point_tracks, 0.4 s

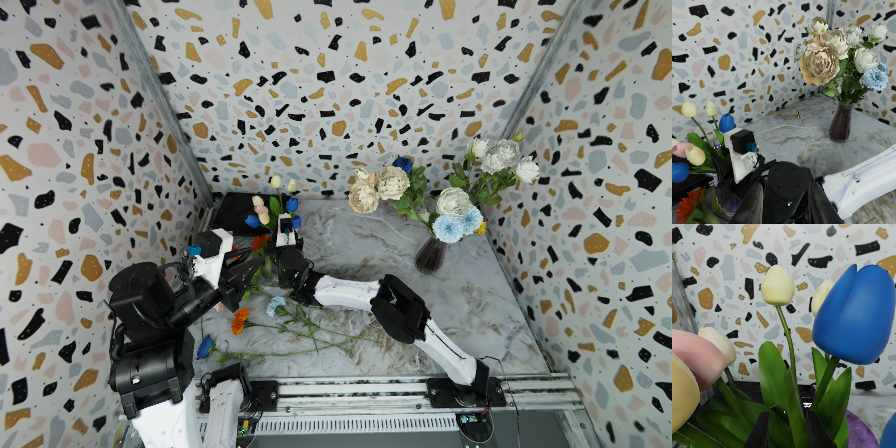R -163 -4 827, -21 -83 52, 96 -7 28, 22. L -162 65 529, 60 -50 63, 80 47 -38, 26. Camera 881, 1 -64 -76
0: (286.4, 258.6, 0.765)
1: (274.8, 223.2, 0.821)
2: (288.8, 222.3, 0.833)
10: (194.4, 299.8, 0.454)
11: (260.0, 263.9, 0.520)
12: (243.9, 251.7, 0.538)

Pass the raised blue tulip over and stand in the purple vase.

0: (287.0, 257.4, 0.766)
1: (275.5, 221.9, 0.822)
2: (289.6, 221.1, 0.834)
10: (194.5, 299.8, 0.454)
11: (260.1, 264.0, 0.520)
12: (243.9, 251.7, 0.538)
